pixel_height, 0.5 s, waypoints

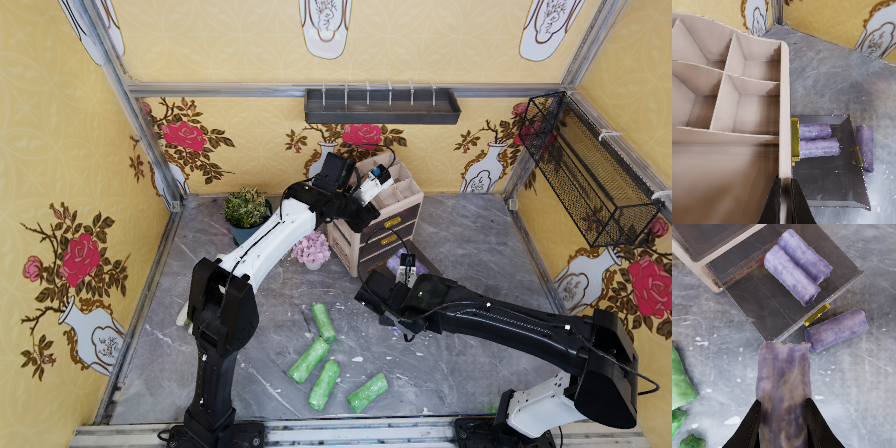R 153 719 377, 11 83 54, 99 -5 -13, 28. L 98 626 574, 67 63 39, 50 0 -86, 8. Camera 885, 1 76 65, 100 -1 0

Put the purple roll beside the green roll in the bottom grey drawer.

R397267133507433506472 L374212256501495499492
